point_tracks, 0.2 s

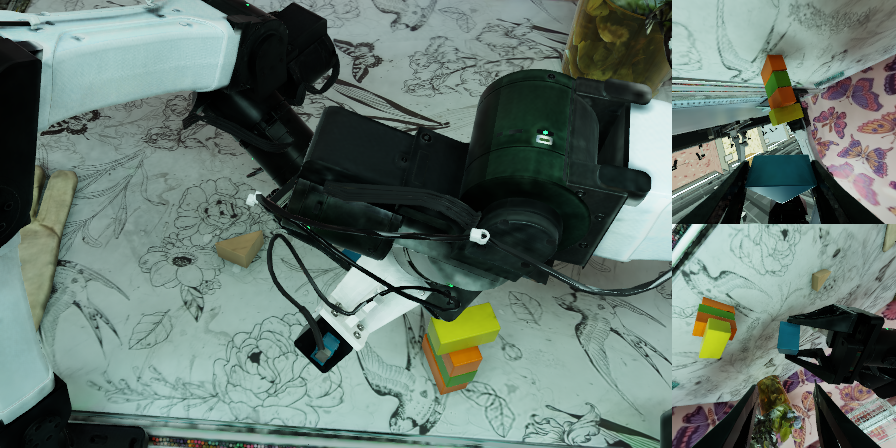R 55 12 550, -10 3 99, -71 -71 -5, 53. L 29 12 638, 67 73 13, 73 -68 11, 60. Camera 701, 1 -55 -83
0: (442.1, 238.0, 0.431)
1: (436.0, 271.0, 0.552)
2: (372.1, 206.9, 0.548)
10: (279.6, 141.1, 0.622)
11: (397.3, 208.1, 0.642)
12: (335.3, 266.7, 0.633)

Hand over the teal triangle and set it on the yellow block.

0: (436.3, 239.2, 0.430)
1: (432.7, 266.0, 0.552)
2: (367.5, 202.6, 0.546)
10: (279.8, 135.4, 0.611)
11: (389.5, 212.6, 0.624)
12: (359.5, 243.9, 0.621)
